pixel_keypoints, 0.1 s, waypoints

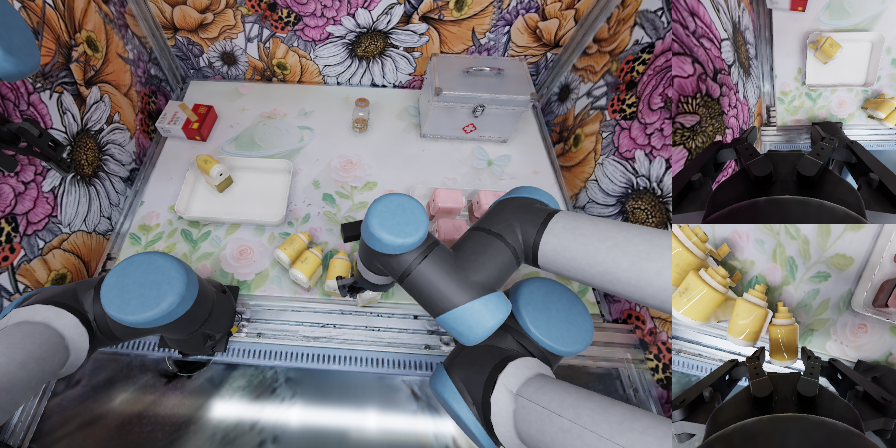R 67 131 624, -1 47 88, 98 -19 11, 56. L -476 -89 497, -1 47 88, 100 6 -3, 85. Camera 689, 0 -47 -88

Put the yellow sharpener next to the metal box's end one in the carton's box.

R541568507514604506553592505 L134326499237419499171413499
